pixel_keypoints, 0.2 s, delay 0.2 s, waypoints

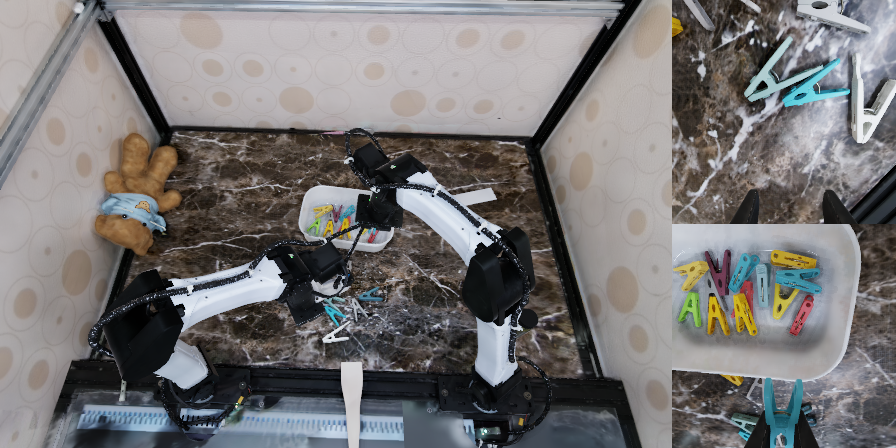R 87 2 943, -8 36 93, 99 15 3, 17. L -65 190 911, 6 45 89, 42 80 -43, 39. Camera 961, 0 -50 -87

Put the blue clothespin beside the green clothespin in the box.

R528463607517488596525490597 L493635495500678491488638496
